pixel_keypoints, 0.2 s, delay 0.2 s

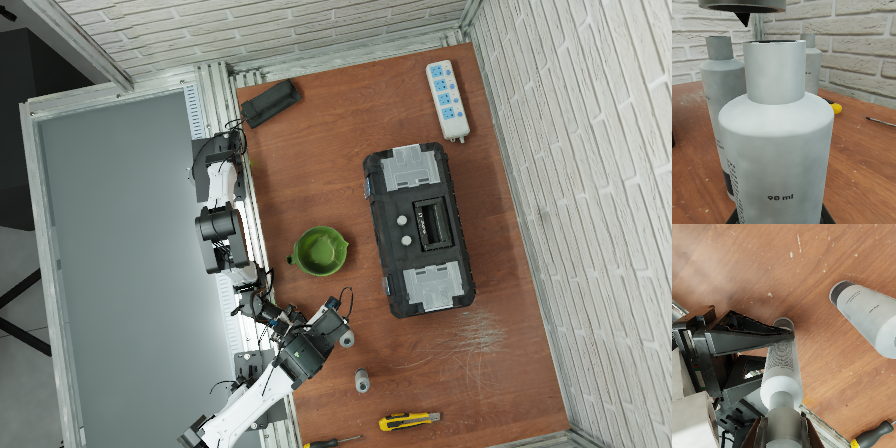R -60 270 1125, 2 12 99, 84 54 -8, 20. L -66 290 1235, 88 48 -6, -48 87 -11, 34. Camera 1332, -1 -13 -99

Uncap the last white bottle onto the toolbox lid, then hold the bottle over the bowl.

R469684497469671497477678498 L434634500473673502477663499
